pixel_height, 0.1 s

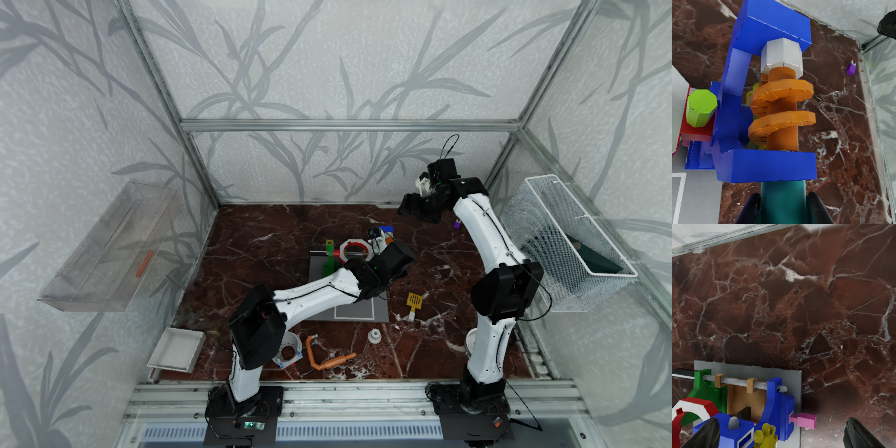R 237 659 588, -33 85 42, 93 36 -1, 72. L 168 701 441, 37 63 68, 86 -50 -1, 23. Camera 894, 0 77 64, 100 0 0

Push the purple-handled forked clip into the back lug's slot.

R414206230517507491501 L392260190502500502477
